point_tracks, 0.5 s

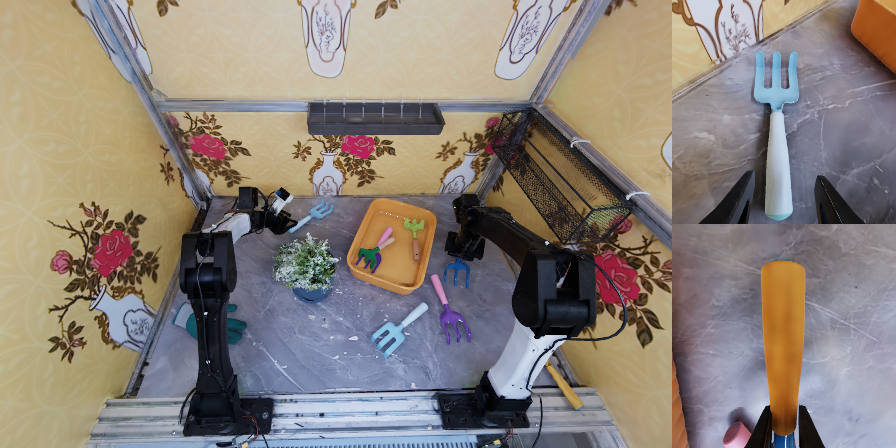R 395 102 850, 21 48 85, 91 22 -35, 17. L -164 -14 967, 65 0 76, 66 49 -56, 40. Camera 796, 0 -64 -77
0: (467.3, 239.6, 0.748)
1: (453.4, 254.3, 0.856)
2: (465.8, 257.3, 0.843)
10: (262.6, 219.7, 0.876)
11: (295.7, 224.2, 0.950)
12: (286.2, 216.1, 0.984)

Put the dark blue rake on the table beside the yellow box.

0: (474.9, 254.7, 0.770)
1: (465.3, 266.6, 0.876)
2: (472.5, 268.5, 0.868)
10: (262.6, 219.7, 0.876)
11: (295.7, 224.2, 0.950)
12: (286.2, 216.1, 0.985)
